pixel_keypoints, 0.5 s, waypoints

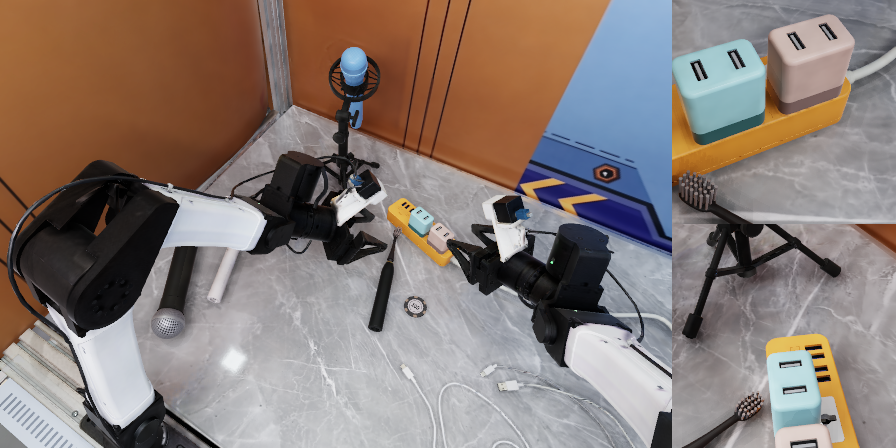R 215 24 709, -53 -44 72, 83 -42 36, 54. L 64 14 749, 85 15 51, 24 74 -62, 66. Camera 709, 0 -59 -80

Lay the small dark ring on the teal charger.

R684701262608617335661600315 L523508437555602465553534473
